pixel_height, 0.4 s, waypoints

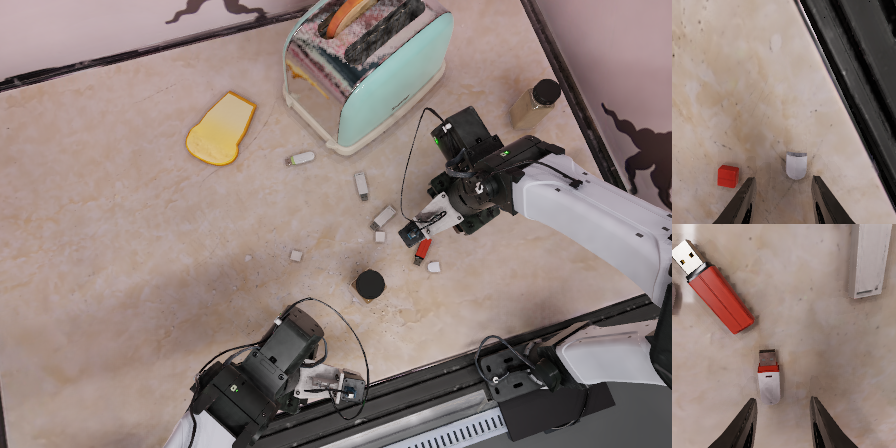R 202 713 193, -4 100 8, -57 -9 82, 40. L -39 715 -63, 30 95 5, -19 11 -98, 39. Camera 750, 1 97 22, 100 -1 0

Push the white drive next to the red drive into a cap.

R448208037500500500499 L305367035497502500500
